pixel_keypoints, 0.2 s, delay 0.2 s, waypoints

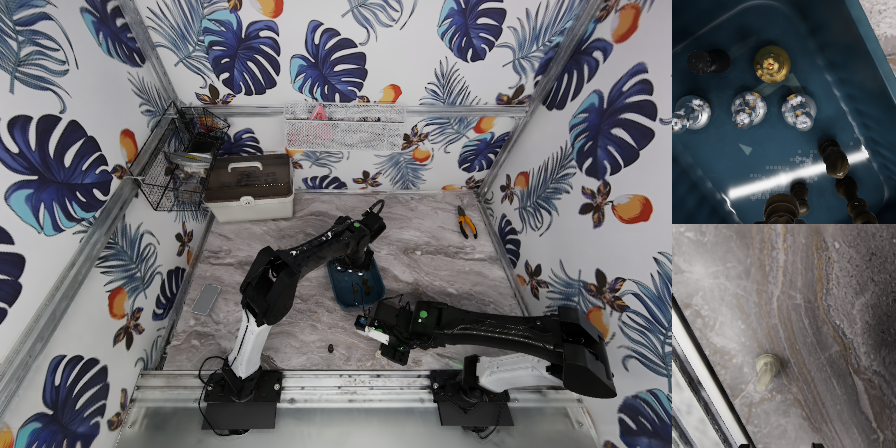R 143 334 765, -16 55 82, 39 -73 56, 27. L 61 137 895, 7 47 88, 95 22 -20, 15. Camera 887, 0 -62 -78

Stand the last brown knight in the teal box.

R567670496548701491552671498 L518541495522564498515561495
